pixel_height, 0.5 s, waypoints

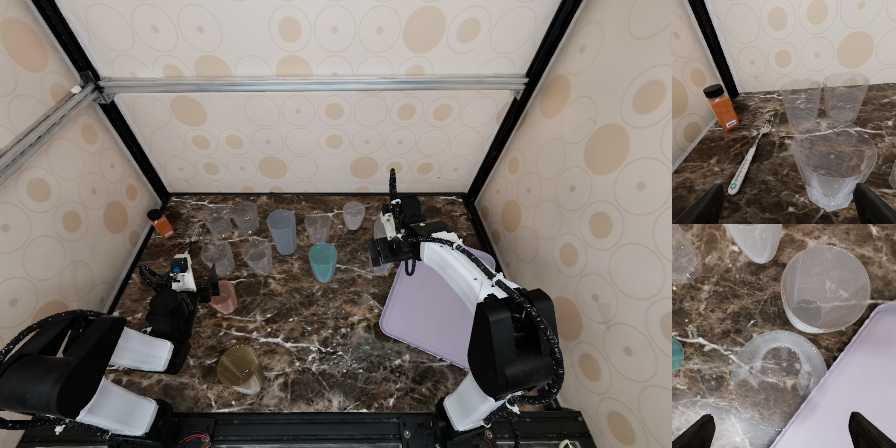R 150 673 466, -12 88 46, 97 1 24, 93. L -377 690 418, -17 16 97, 98 14 14, 93. Camera 798, 0 77 64, 100 -1 0

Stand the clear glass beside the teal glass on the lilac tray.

R388248133503500501500
